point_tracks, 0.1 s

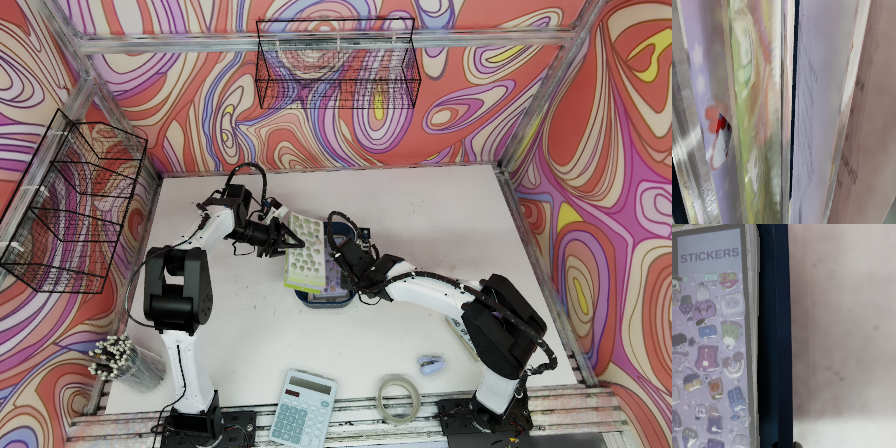R 54 129 959, -9 5 99, 99 6 9, 6. L -98 57 943, 87 30 39, 49 -53 -69, 21. Camera 937, 0 -55 -83
0: (364.8, 278.1, 0.840)
1: (351.9, 273.3, 0.958)
2: (361.8, 273.8, 0.961)
10: (252.4, 232.8, 0.896)
11: (301.0, 242.4, 0.929)
12: (294.2, 250.2, 0.957)

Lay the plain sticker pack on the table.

0: (365.7, 280.0, 0.843)
1: (354.7, 276.2, 0.962)
2: (362.4, 276.5, 0.963)
10: (249.3, 229.4, 0.880)
11: (297.8, 239.9, 0.918)
12: (294.7, 243.7, 0.932)
